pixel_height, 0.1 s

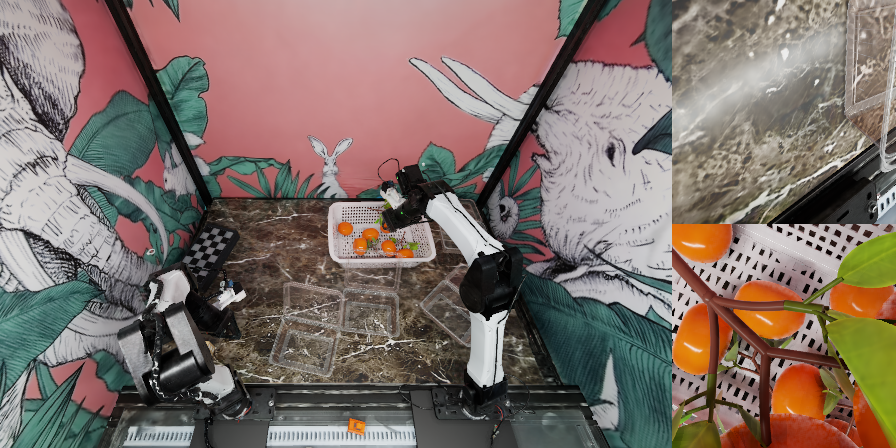R 189 703 593, -22 91 35, 89 4 44, 53. L -262 787 268, 49 86 -15, 82 -52 -25, 15. Camera 882, 1 77 64, 100 -1 0

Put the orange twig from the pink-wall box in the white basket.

R394220164505518507495 L233337097498503499501
